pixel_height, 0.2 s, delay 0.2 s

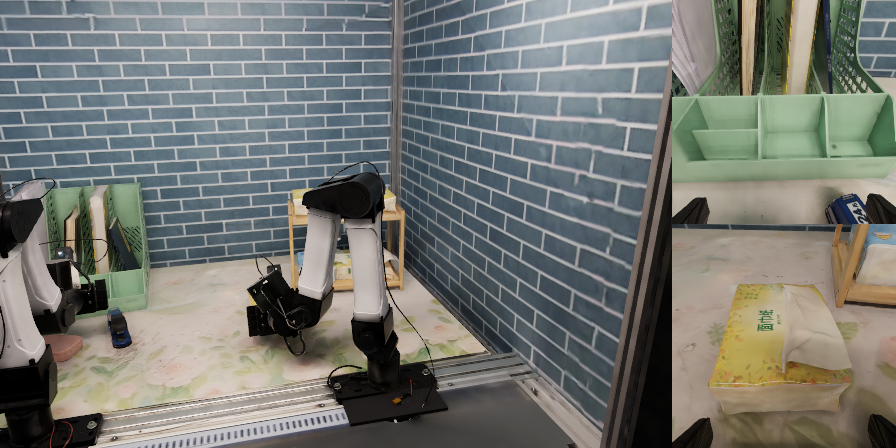R -149 540 1025, -24 38 89, 96 -2 27, 92. L -604 475 1021, -29 22 93, 95 -1 30, 93. Camera 581, 0 30 96, 100 1 0

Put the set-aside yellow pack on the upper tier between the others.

R271314024499497501501 L078293105
